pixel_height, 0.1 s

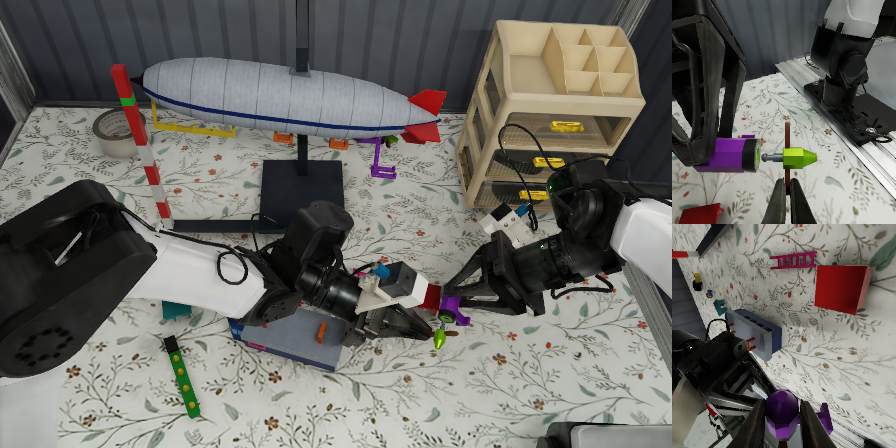R 189 560 343, -70 71 7, 69 70 -17, 22. L 138 585 301, 92 27 -29, -33 11 -94, 2. Camera 696, 4 78 63, 100 -5 0

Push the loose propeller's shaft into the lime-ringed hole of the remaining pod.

R460293137500500500489 L422329113500500499498
